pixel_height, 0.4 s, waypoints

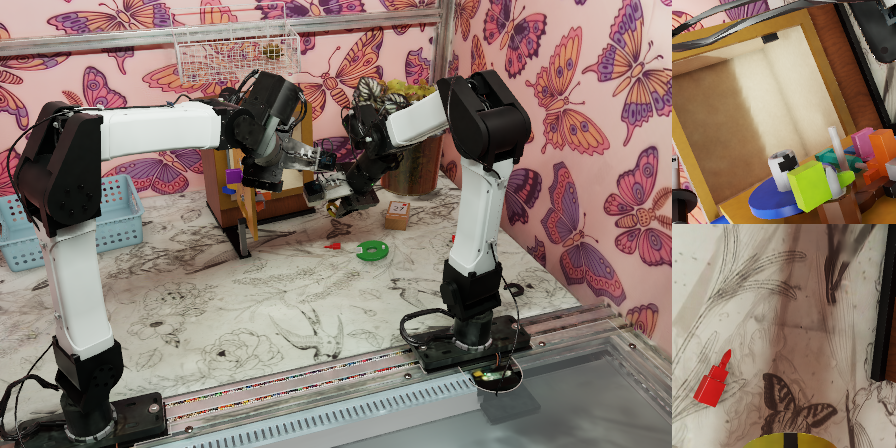R 0 606 1101, -45 81 37, -38 -55 74, 34. L -115 450 1003, 2 53 85, -19 83 -52, 82. Camera 715, 0 51 86, 100 0 0

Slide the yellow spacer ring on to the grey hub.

R318184157528467534466 L273157265500500500499
